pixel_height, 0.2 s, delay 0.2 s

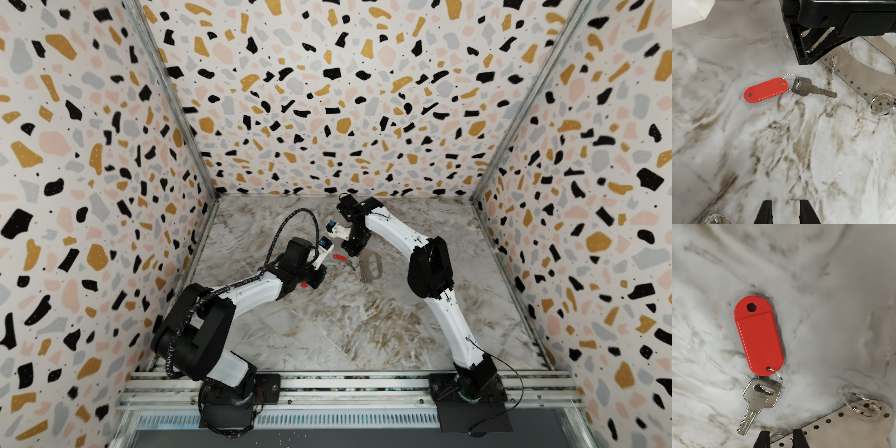R 78 823 561, -11 99 6, 54 1 84, 12. L -24 781 472, 48 69 55, 75 0 -66, 15. Camera 874, 2 76 64, 100 -3 0

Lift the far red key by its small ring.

R350254041501504500499 L322268093500500500499
